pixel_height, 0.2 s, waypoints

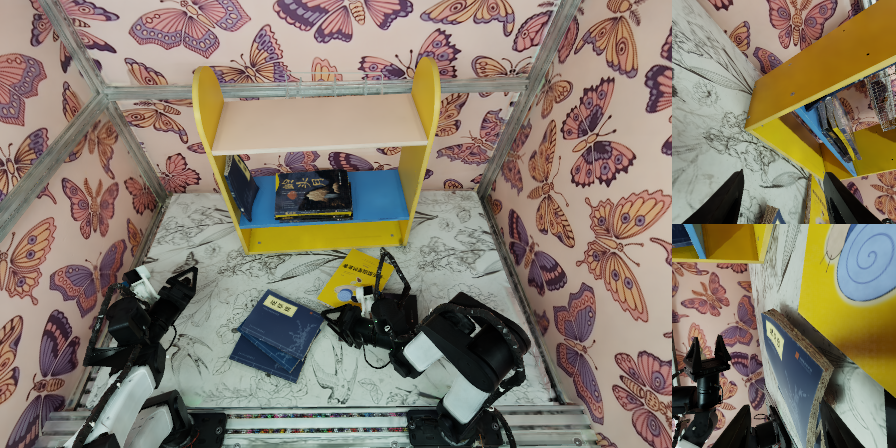R -30 817 362, -85 33 41, 30 94 -13, 49. L -367 716 428, 23 17 96, 57 -82 1, 59. Camera 882, -1 77 64, 100 1 0

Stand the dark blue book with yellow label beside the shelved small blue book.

R327323040497496483499 L190277166500500500501
